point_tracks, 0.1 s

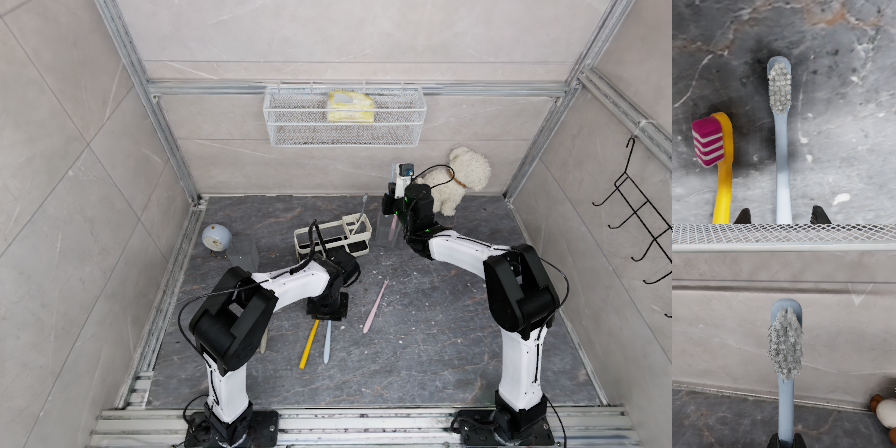R 162 -109 958, -19 -63 75, 98 -10 17, 7. L -19 251 897, 3 61 79, 99 6 -9, 26. Camera 885, 1 -64 -77
0: (406.6, 211.3, 0.867)
1: (387.5, 186.9, 0.956)
2: (396.3, 186.2, 0.960)
10: (326.9, 297.1, 0.802)
11: (337.6, 317.1, 0.895)
12: (320.9, 315.7, 0.899)

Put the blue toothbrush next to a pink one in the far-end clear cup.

0: (402.7, 223.6, 0.898)
1: (385.7, 198.4, 0.986)
2: (392.0, 197.9, 0.989)
10: (329.2, 295.9, 0.822)
11: (338.6, 316.5, 0.914)
12: (322.0, 315.2, 0.916)
